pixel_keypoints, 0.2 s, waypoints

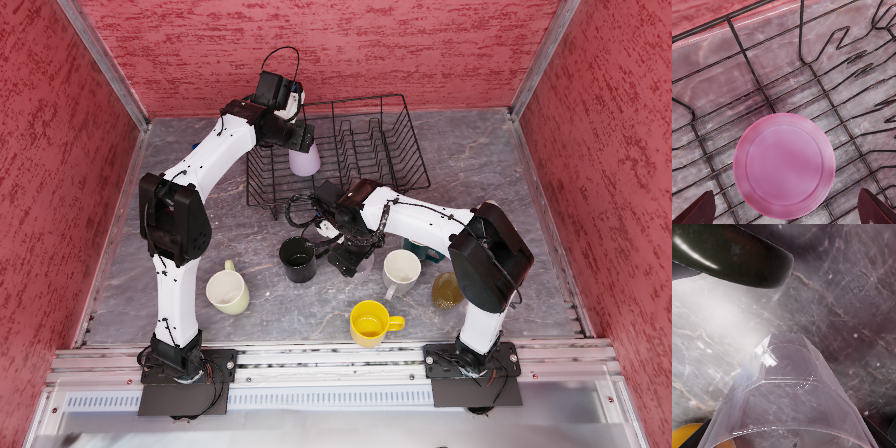R 46 82 889, 1 50 87, 63 -68 38, 80. L -101 -216 961, 26 -7 96, 93 28 -23, 84. Camera 889, -2 -50 -87

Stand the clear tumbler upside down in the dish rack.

R538489453511548453532511459 L429363445481359423441364454
